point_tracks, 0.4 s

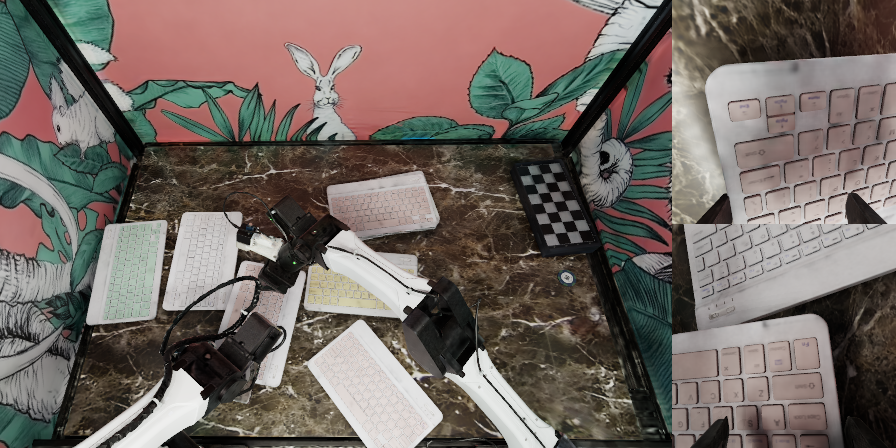R -147 109 879, -60 43 68, 27 -69 67, 66. L -175 271 783, -7 24 97, 22 -94 25, 66. Camera 865, -2 -48 -88
0: (297.8, 253.0, 0.797)
1: (260.6, 289.9, 0.850)
2: (275.7, 259.4, 0.908)
10: (234.6, 371.1, 0.667)
11: (251.6, 341.5, 0.794)
12: (239.3, 387.0, 0.773)

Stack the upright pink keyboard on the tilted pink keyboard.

0: (293.9, 260.3, 0.780)
1: (256.3, 301.2, 0.824)
2: (270.9, 270.7, 0.887)
10: (236.1, 362.2, 0.659)
11: (253.8, 327.0, 0.784)
12: (243.7, 372.2, 0.772)
